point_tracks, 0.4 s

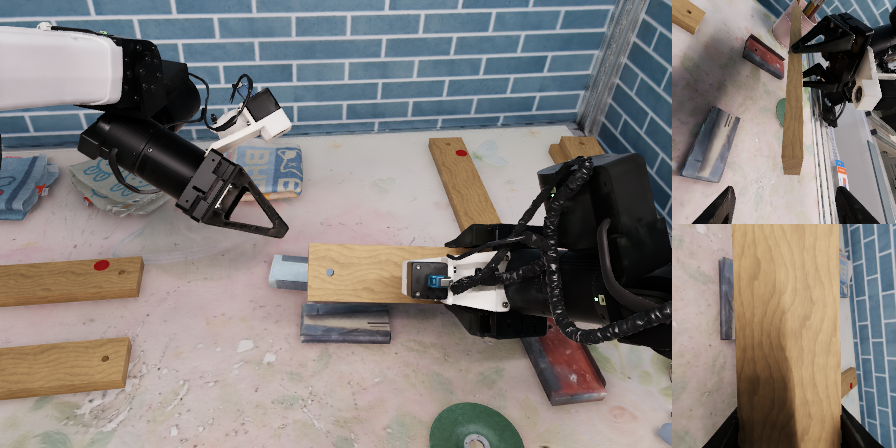R 124 53 580, -48 3 87, 3 -100 5, 58. L -63 3 577, 85 52 10, 12 -1 -99, 66. Camera 561, 3 -75 -66
0: (552.0, 283.6, 0.475)
1: (455.7, 314.2, 0.578)
2: (457.1, 238.1, 0.582)
10: (171.5, 163.9, 0.565)
11: (274.8, 226.3, 0.535)
12: (273.5, 227.1, 0.620)

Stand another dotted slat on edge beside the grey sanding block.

0: (550.8, 278.0, 0.473)
1: (452.7, 285.3, 0.577)
2: (454.1, 248.5, 0.577)
10: (171.1, 159.1, 0.557)
11: (276.6, 220.4, 0.526)
12: (276.4, 221.1, 0.611)
